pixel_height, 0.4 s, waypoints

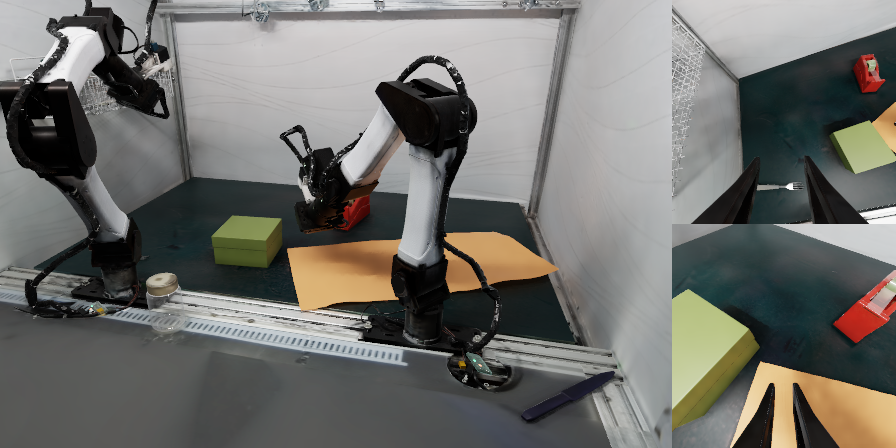R -63 421 991, -33 63 70, 91 1 42, 20. L -405 166 1052, 23 66 72, 87 19 -46, 49. Camera 495, 0 39 92, 100 0 0

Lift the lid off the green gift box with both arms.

R299228079528438521480 L184161215511565491452
